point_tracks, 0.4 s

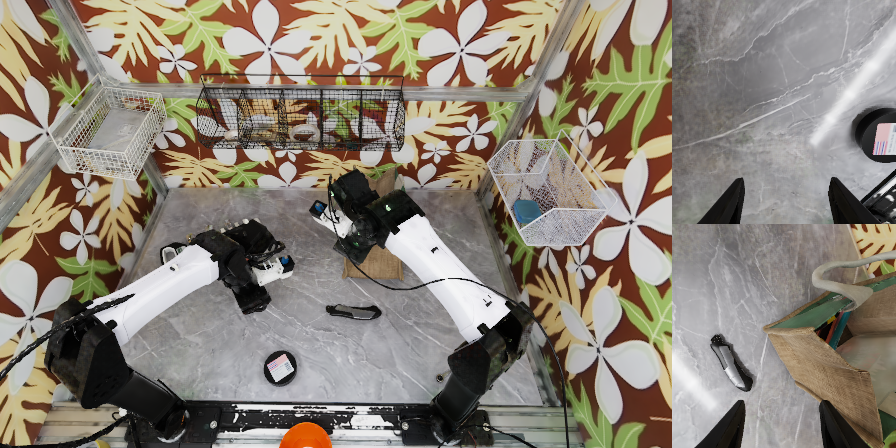R 40 41 763, -12 21 97, 53 -81 24, 51. L -194 179 822, 7 54 84, 50 71 -50, 58. Camera 886, 0 -63 -78
0: (364.1, 232.2, 0.646)
1: (345.3, 255.0, 0.754)
2: (361.4, 229.1, 0.771)
10: (241.1, 277.2, 0.721)
11: (262.6, 310.6, 0.802)
12: (250.4, 284.6, 0.841)

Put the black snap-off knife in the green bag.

0: (352.9, 252.5, 0.679)
1: (344.5, 281.6, 0.778)
2: (353.7, 253.4, 0.803)
10: (211.2, 277.0, 0.717)
11: (237.9, 306.8, 0.805)
12: (222.8, 282.3, 0.838)
